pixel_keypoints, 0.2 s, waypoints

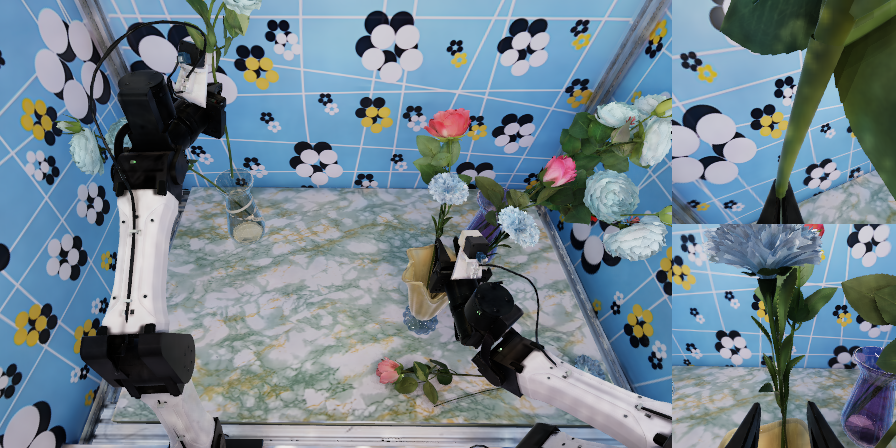R 220 40 756, -9 -79 61, 99 -3 9, 33. L -213 -242 688, 26 -71 66, 94 34 -1, 2. Camera 888, 0 -64 -77

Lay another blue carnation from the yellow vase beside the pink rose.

R624585512593505505622503508 L352371460387326482378321480
